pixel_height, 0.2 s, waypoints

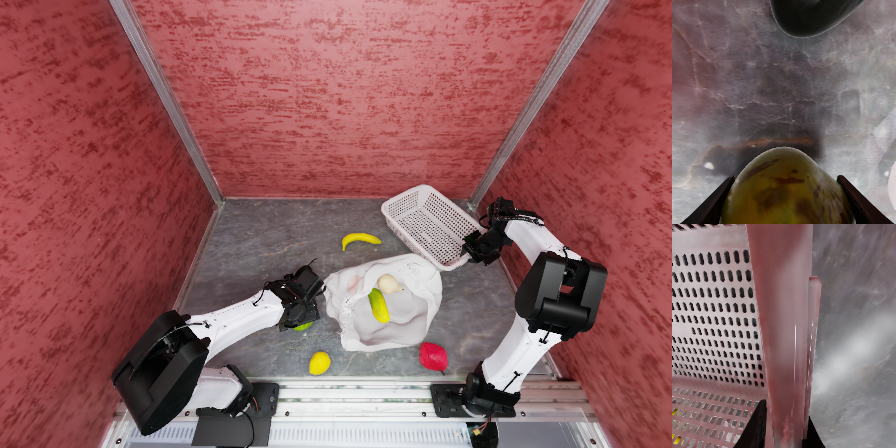R 446 709 439, -11 98 17, 51 20 -83, 17. L -103 770 260, 4 98 21, 96 -9 28, 69. Camera 799, 1 77 63, 100 -1 0

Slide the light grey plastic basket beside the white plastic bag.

R466257092500499500492 L301316030501500501496
